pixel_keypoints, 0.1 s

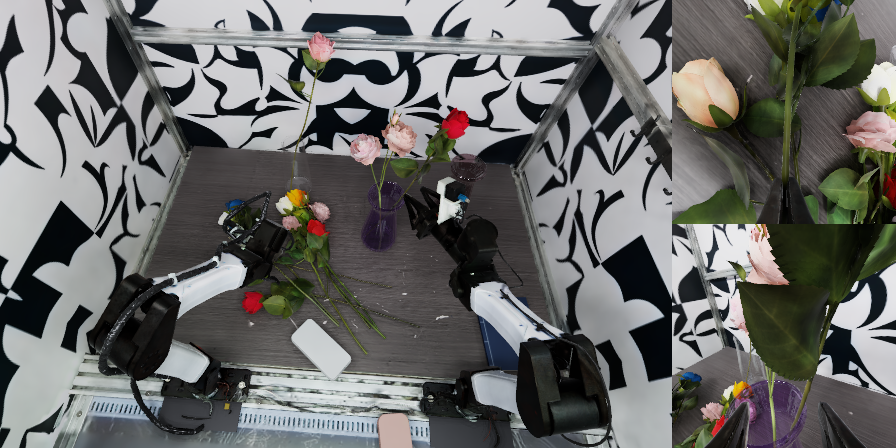R 184 -66 820, -51 -75 43, 85 -37 37, 46. L -203 75 973, -18 -8 98, 71 -70 7, 2. Camera 928, 1 -54 -84

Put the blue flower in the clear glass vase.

R625532479576485493600467495 L421539463421518463417522463
